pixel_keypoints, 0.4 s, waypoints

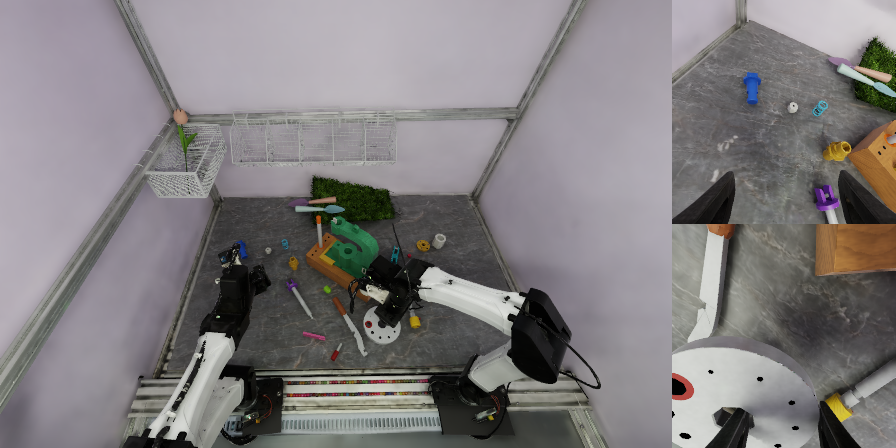R 154 270 810, -8 62 78, 64 -57 52, 46. L -256 146 820, -13 -32 94, 91 -41 -1, 71. Camera 888, 0 -63 -78

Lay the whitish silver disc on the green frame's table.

R549590460531617481535611453 L407607470436566465413582487
